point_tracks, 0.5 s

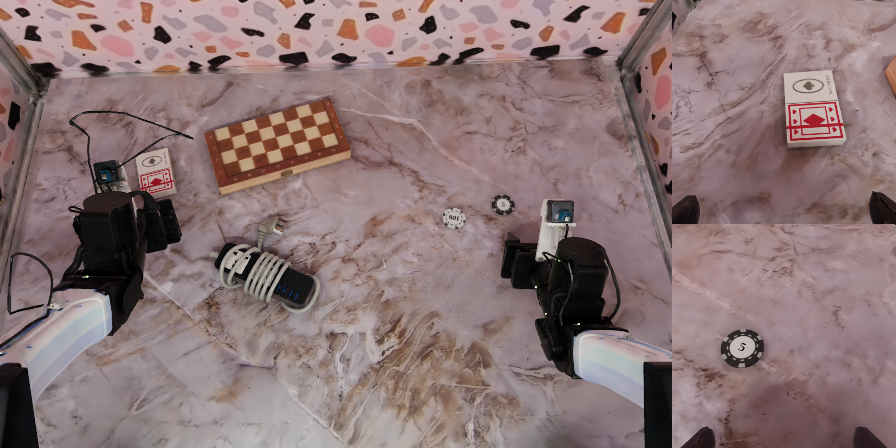R 324 26 898, 8 -53 85, 100 2 -8, 80. L -324 -20 885, -22 -46 86, 97 -21 14, 93. Camera 877, -1 -42 -91
0: (555.6, 286.4, 0.797)
1: (505.1, 239.3, 0.902)
2: (568.3, 240.9, 0.894)
10: (124.8, 248.9, 0.782)
11: (168.4, 204.3, 0.893)
12: (95.8, 218.9, 0.877)

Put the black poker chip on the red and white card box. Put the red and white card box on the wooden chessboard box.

0: (548.8, 271.9, 0.793)
1: (495.7, 231.1, 0.899)
2: (552.1, 229.6, 0.898)
10: (129.3, 207.4, 0.793)
11: (177.5, 185.1, 0.914)
12: (107.7, 201.0, 0.901)
